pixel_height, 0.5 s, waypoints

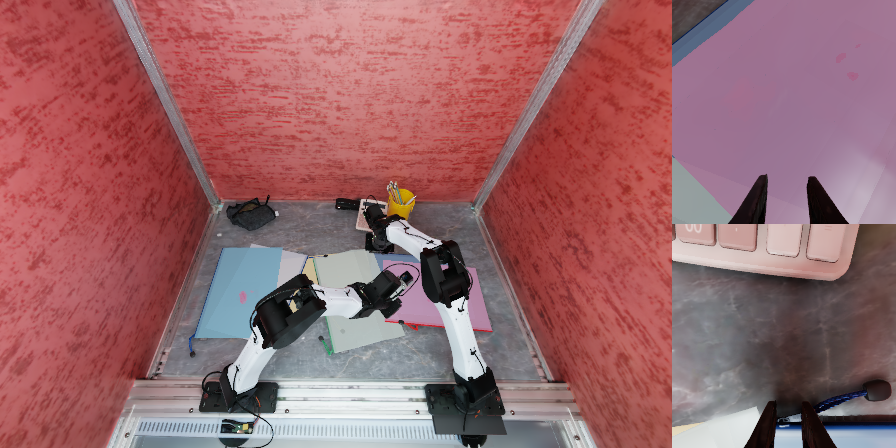R 168 889 609, 4 95 31, 100 -1 -8, 15. L 206 878 406, 58 72 38, 54 1 -84, 26. Camera 904, 1 77 64, 100 -1 0

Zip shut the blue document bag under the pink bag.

R376248020503505500485 L393301016496501504499
